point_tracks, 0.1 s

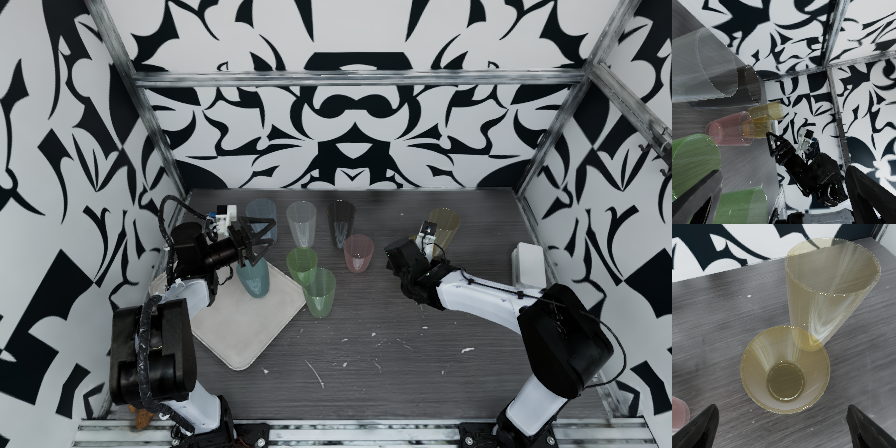R 215 85 935, 26 -24 94, 95 25 -20, 90. L -159 22 855, 83 -38 41, 18 -51 -84, 90. Camera 894, 0 -63 -78
0: (416.3, 273.9, 0.822)
1: (397.8, 251.1, 0.945)
2: (439.7, 262.5, 0.924)
10: (220.5, 254.0, 0.806)
11: (269.7, 221.6, 0.809)
12: (268.5, 244.0, 0.901)

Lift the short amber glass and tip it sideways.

0: (416.4, 273.9, 0.822)
1: (397.8, 251.1, 0.945)
2: (439.8, 262.5, 0.924)
10: (222.8, 257.9, 0.788)
11: (268.6, 219.0, 0.788)
12: (273.6, 246.5, 0.876)
